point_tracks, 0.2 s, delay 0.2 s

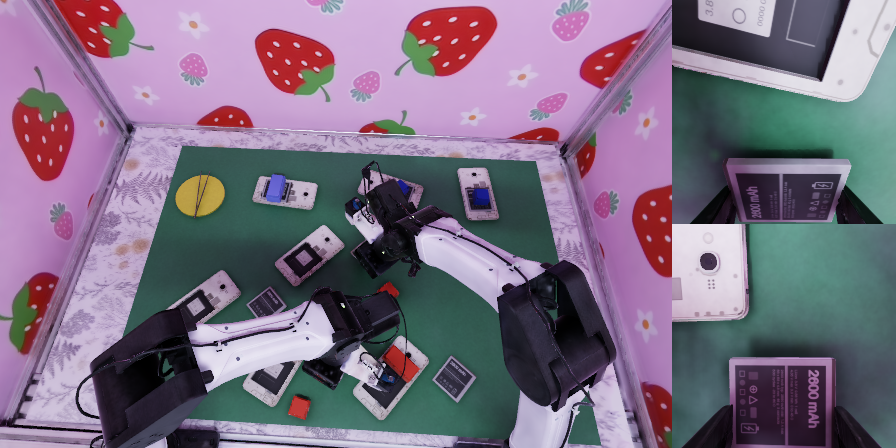R 81 63 844, -22 22 95, 76 -57 30, 63. L -4 255 753, -2 50 87, -51 74 -44, 63. Camera 805, 0 -48 -88
0: (394.1, 244.1, 0.729)
1: (359.6, 265.4, 0.831)
2: (388.0, 242.1, 0.856)
10: (334.7, 343.8, 0.649)
11: (322.3, 378.6, 0.735)
12: (344.6, 339.6, 0.771)

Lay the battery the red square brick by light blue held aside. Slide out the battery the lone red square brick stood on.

0: (394.6, 250.3, 0.745)
1: (358.6, 275.8, 0.842)
2: (392.9, 247.7, 0.874)
10: (333.7, 345.9, 0.655)
11: (318.1, 384.8, 0.737)
12: (345.2, 337.4, 0.782)
